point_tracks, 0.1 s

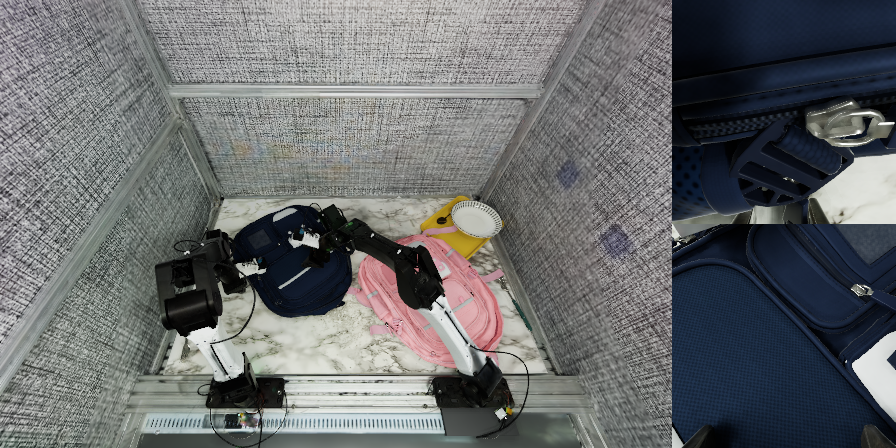R -106 109 981, -73 42 54, 1 -78 62, 78. L -324 215 949, 9 59 80, 48 68 -55, 27. Camera 886, 0 -64 -77
0: (330.3, 241.7, 0.916)
1: (304.8, 267.1, 0.951)
2: (307.0, 243.4, 1.012)
10: (226.6, 271.1, 0.853)
11: (242.8, 292.7, 0.936)
12: (238.8, 281.7, 0.962)

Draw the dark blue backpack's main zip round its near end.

0: (331.3, 246.5, 0.930)
1: (307.8, 272.7, 0.966)
2: (309.9, 249.9, 1.029)
10: (227.7, 273.1, 0.854)
11: (243.9, 295.0, 0.936)
12: (239.9, 284.2, 0.962)
